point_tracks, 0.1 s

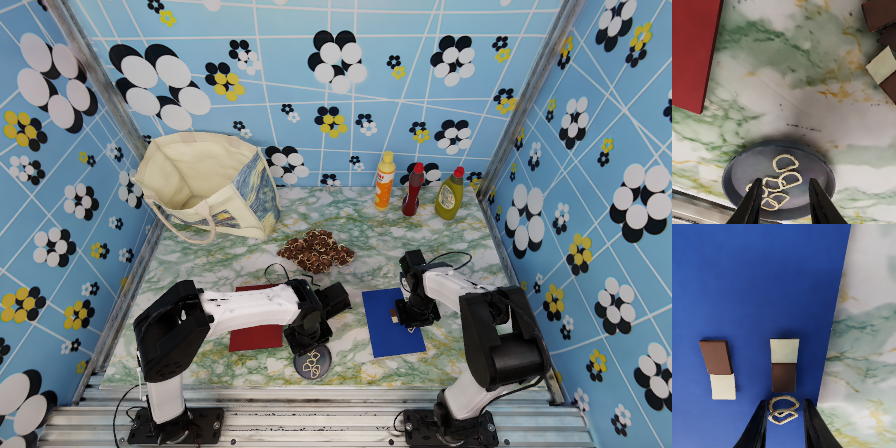R 205 269 898, 1 64 77, 99 -10 7, 25. L -65 309 844, 0 64 77, 87 -37 31, 34. Camera 886, -1 -63 -77
0: (420.1, 303.3, 0.806)
1: (403.7, 324.6, 0.897)
2: (419.8, 322.6, 0.900)
10: (307.0, 326.6, 0.752)
11: (319.7, 340.6, 0.852)
12: (300.6, 351.0, 0.835)

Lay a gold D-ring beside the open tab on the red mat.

0: (422.0, 298.9, 0.788)
1: (403.2, 321.3, 0.878)
2: (423.3, 318.8, 0.882)
10: (307.4, 329.6, 0.760)
11: (319.2, 341.3, 0.863)
12: (301.9, 354.7, 0.842)
